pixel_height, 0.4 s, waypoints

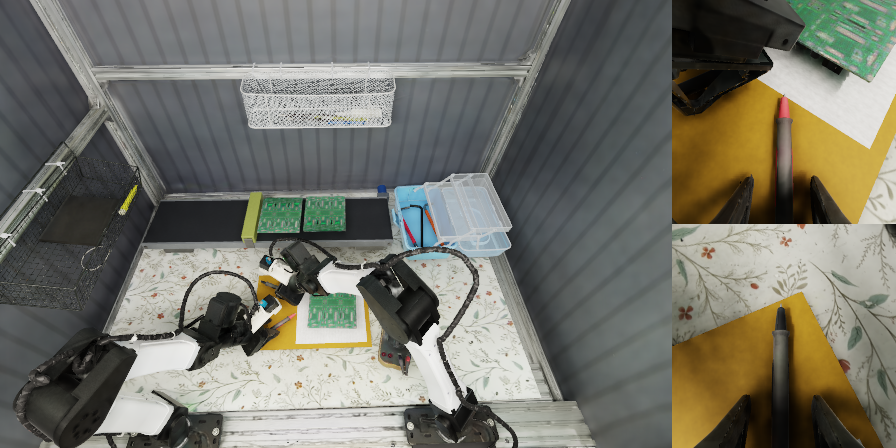R -162 871 467, -56 79 24, 40 0 92, 41. L -185 870 351, 56 71 42, 59 0 -80, 38. Camera 891, -1 78 63, 100 1 0

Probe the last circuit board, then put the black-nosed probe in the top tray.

R284288022500500500459 L271328021500499500462
